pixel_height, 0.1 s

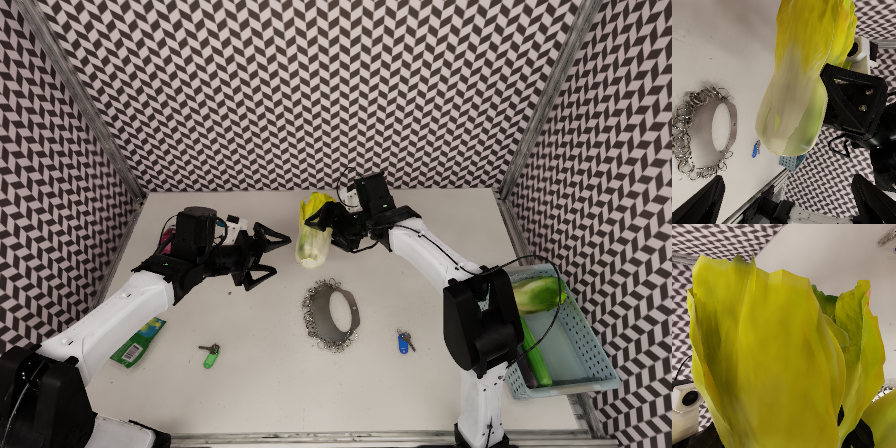R -46 698 556, -77 56 32, 58 81 -3, 66. L -130 668 463, 80 46 38, 41 -89 21, 93. Camera 883, -1 77 64, 100 1 0

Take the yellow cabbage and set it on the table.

R319230185500500500487 L278256215
